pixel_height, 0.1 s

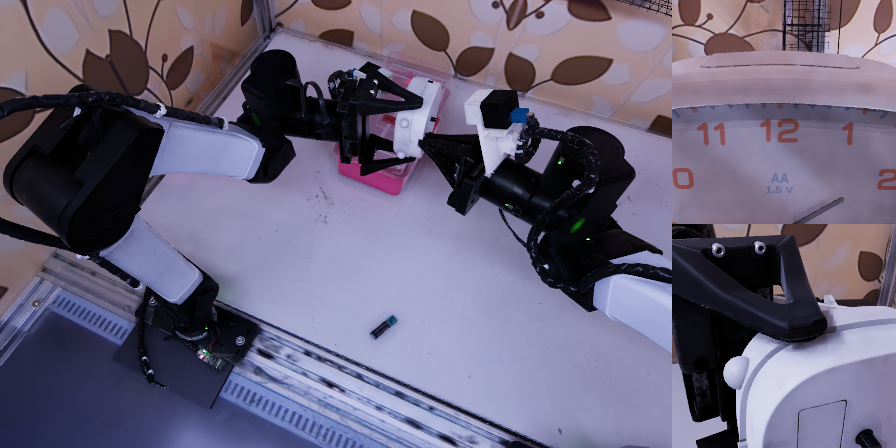R 121 427 375, -75 8 66, 66 -1 75, 1. L 94 430 400, 97 -7 -24, -6 -100 4, 92. Camera 701, 0 86 51, 100 1 0

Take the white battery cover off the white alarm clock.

R440148275500500500499 L409133271501504500459
